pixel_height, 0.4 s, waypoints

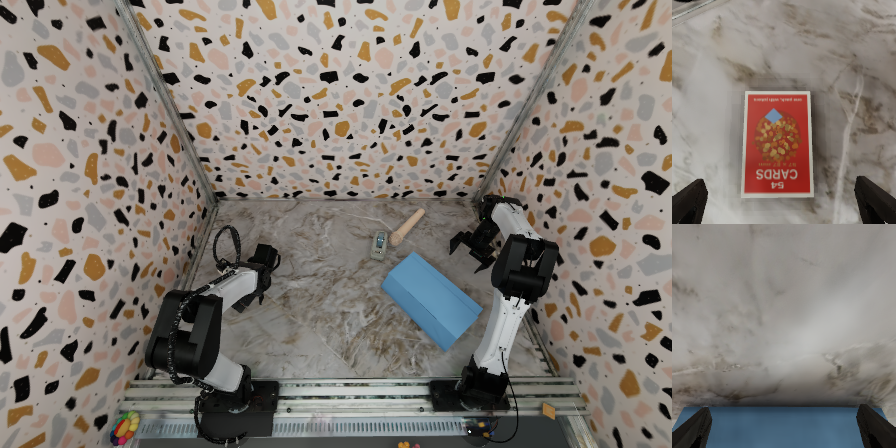R 446 808 514, -16 98 -13, 65 1 -76, 93. L -292 824 410, -52 81 27, 47 0 88, 94. Camera 882, 1 77 64, 100 -1 0

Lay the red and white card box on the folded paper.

R464261074500500500501 L239291024502503499500
